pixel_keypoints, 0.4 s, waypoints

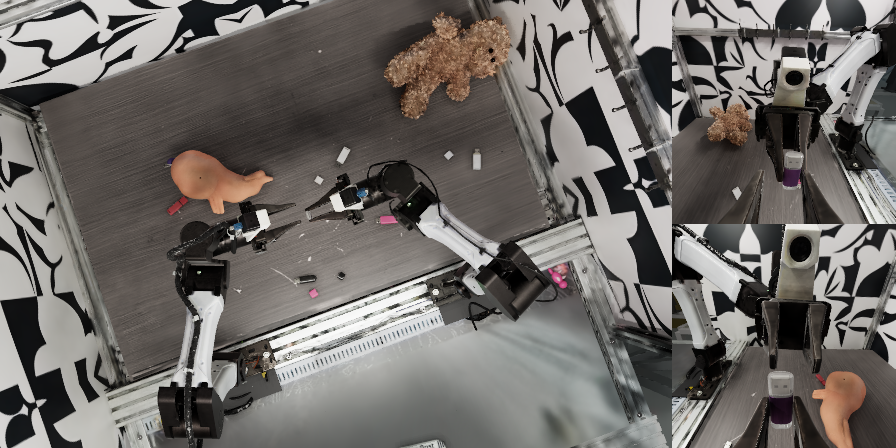R -45 -20 1117, -94 35 -3, -35 -94 1, 16. L -86 -17 1093, 95 -32 5, 32 94 -8, 29. Camera 1389, 0 -5 -100

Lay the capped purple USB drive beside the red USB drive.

R535454502481496504476475505 L411514500474508499466468500
